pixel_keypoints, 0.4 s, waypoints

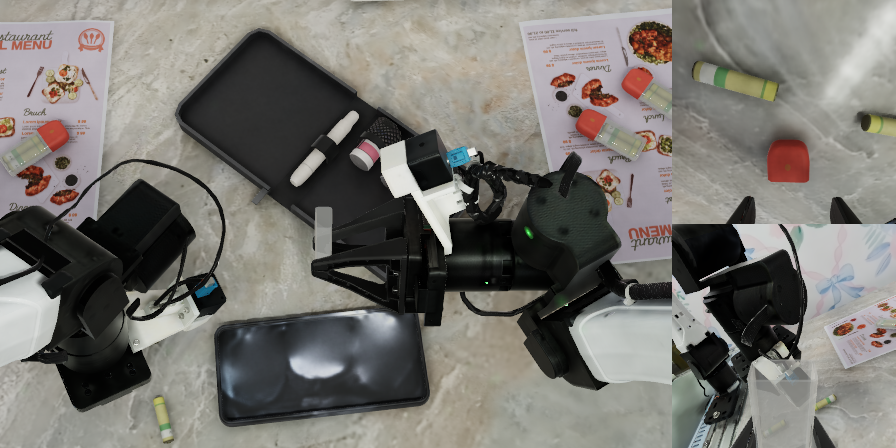R -5 25 711, -100 0 1, 0 -68 74, 25. L -215 130 803, -15 39 91, 46 84 -29, 41. Camera 850, 0 -36 -93

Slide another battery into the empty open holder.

R641546500494560513494534487 L263679444311748463261718445
